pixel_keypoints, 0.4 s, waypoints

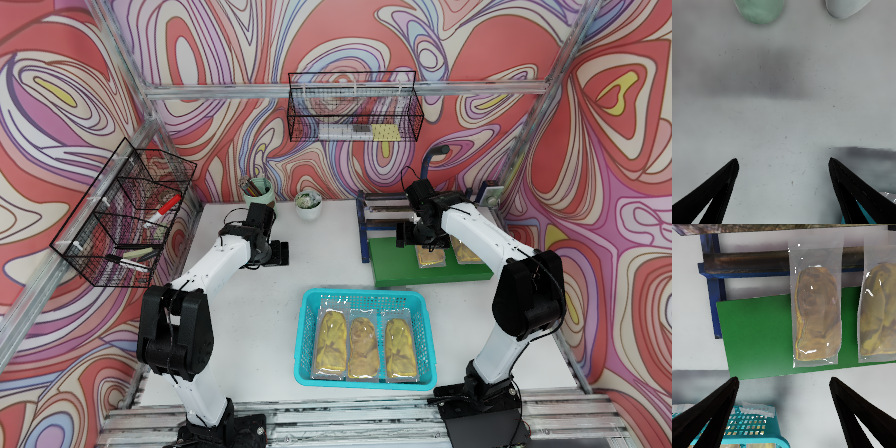R 234 56 908, 4 36 93, 100 3 -5, 92. L -199 101 914, -2 28 96, 100 -6 4, 92. Camera 880, -1 -66 -75

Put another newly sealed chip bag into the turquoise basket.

R605494569573515558612514566 L423539500453550500411554500
